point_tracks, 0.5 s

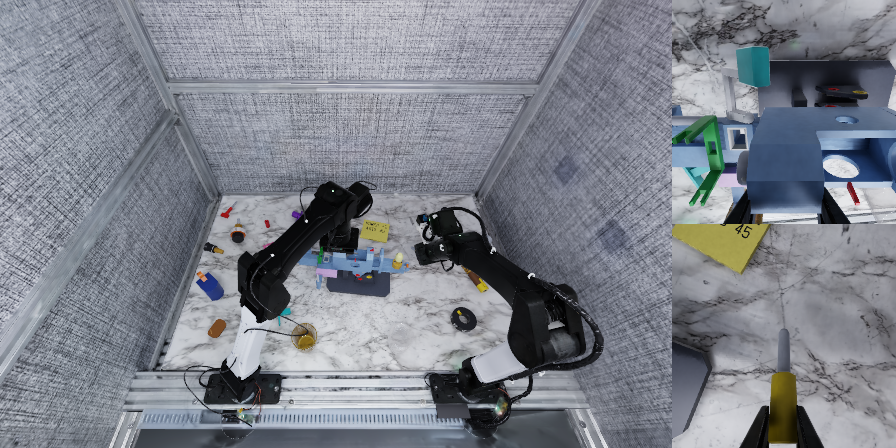R 280 96 907, -10 19 98, 97 -21 14, 16. L 10 82 814, 2 55 83, 99 7 -7, 39. Camera 878, 0 -63 -78
0: (439.5, 250.0, 0.789)
1: (417.2, 255.0, 0.904)
2: (427.5, 252.5, 0.909)
10: (339.3, 230.0, 0.714)
11: (349.7, 252.8, 0.812)
12: (329.6, 251.2, 0.816)

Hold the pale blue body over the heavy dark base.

0: (442.7, 251.3, 0.782)
1: (423.0, 255.7, 0.899)
2: (429.0, 254.3, 0.901)
10: (339.7, 229.2, 0.714)
11: (347.8, 251.2, 0.814)
12: (332.5, 249.9, 0.817)
